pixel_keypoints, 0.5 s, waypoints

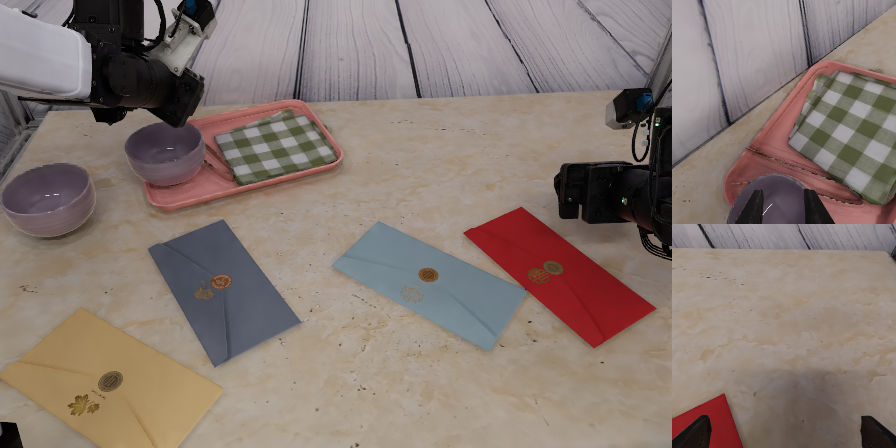R 334 -54 701, 0 -23 97, 100 -4 -1, 88. L -201 -184 743, 19 -18 97, 84 55 -6, 23. Camera 516, -1 -74 -67

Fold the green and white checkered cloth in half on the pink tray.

L351261636405309609393279614
